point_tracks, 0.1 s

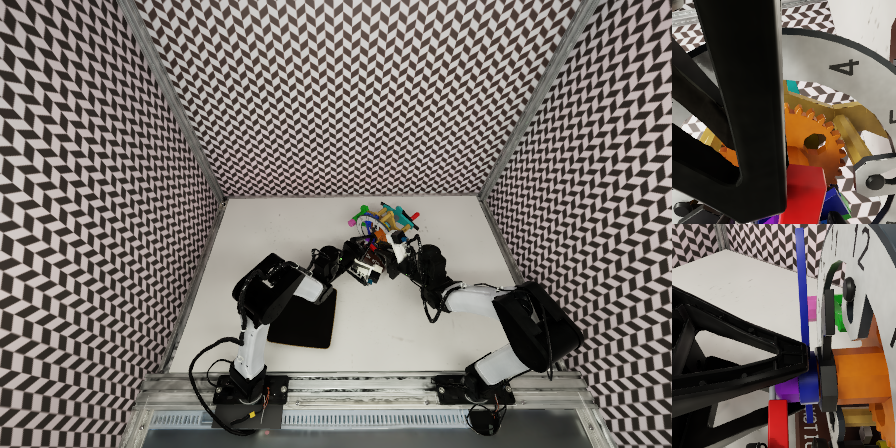R 142 83 872, -67 -39 64, 73 -52 45, 21. L 107 58 897, 75 -52 42, -9 54 84, 41. Camera 881, -2 -63 -78
0: (412.4, 268.7, 0.796)
1: (376.4, 253.8, 0.863)
2: (384.7, 246.7, 0.882)
10: (341.5, 262.8, 0.847)
11: (366.9, 246.0, 0.922)
12: (370.4, 236.9, 0.872)

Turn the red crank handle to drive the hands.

0: (422.3, 273.4, 0.766)
1: (384.2, 257.4, 0.833)
2: (392.5, 250.4, 0.851)
10: (341.5, 262.8, 0.847)
11: (366.9, 246.0, 0.923)
12: (370.4, 236.8, 0.871)
